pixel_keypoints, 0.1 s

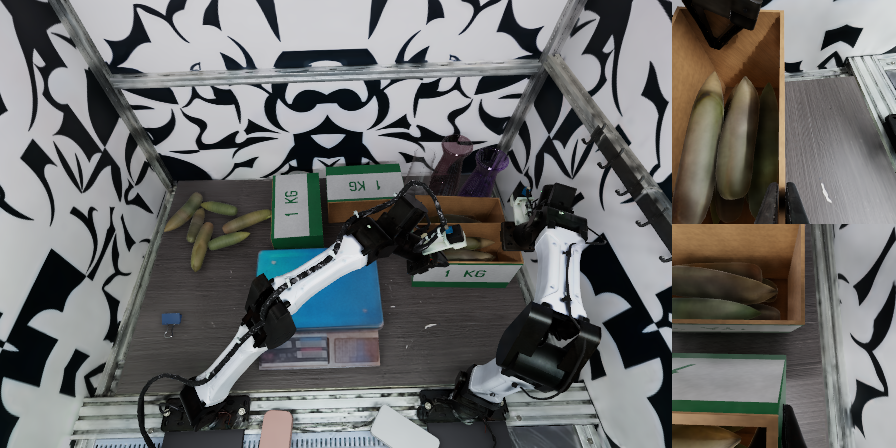R 441 38 885, 9 13 99, 100 -1 -9, 4. L 255 90 835, 83 36 43, -7 83 -56, 4. Camera 959, -1 -57 -82

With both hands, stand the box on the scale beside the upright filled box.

R687523575663531565670530566 L571537557607564556606555551
